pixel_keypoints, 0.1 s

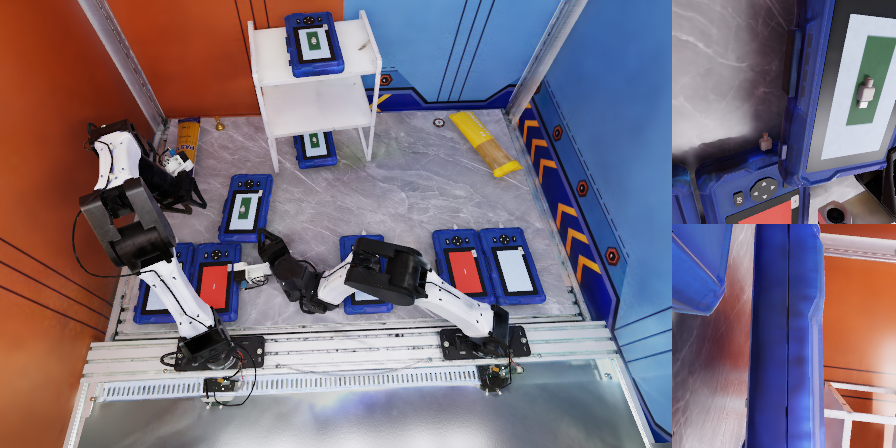R -188 28 965, -54 -70 47, -10 -50 -86, 27. L -344 -42 916, 44 46 77, 90 -27 -35, 42. Camera 912, 0 -50 -87

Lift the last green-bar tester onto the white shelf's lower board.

R447566485425514468423509491 L321434500369470502352479499
